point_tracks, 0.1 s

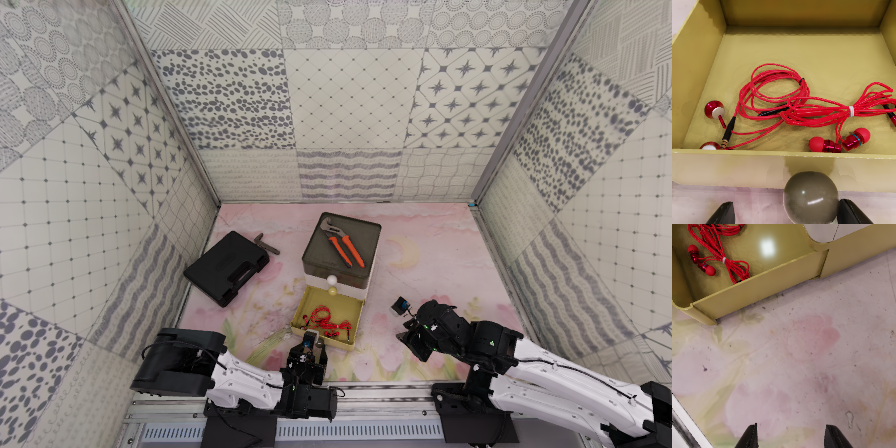R 183 291 725, -44 22 87, 66 -57 48, 36. L -65 359 788, 20 -33 92, 97 19 -14, 55. Camera 878, 0 -64 -77
0: (438.3, 338.7, 0.621)
1: (398.3, 340.4, 0.712)
2: (409.6, 324.3, 0.739)
10: (300.7, 382.6, 0.677)
11: (326.3, 350.2, 0.782)
12: (301.5, 343.6, 0.793)

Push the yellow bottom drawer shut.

0: (438.2, 338.7, 0.621)
1: (398.1, 340.4, 0.712)
2: (409.6, 324.2, 0.739)
10: (308.8, 368.7, 0.698)
11: (335.2, 339.3, 0.798)
12: (311.2, 331.6, 0.813)
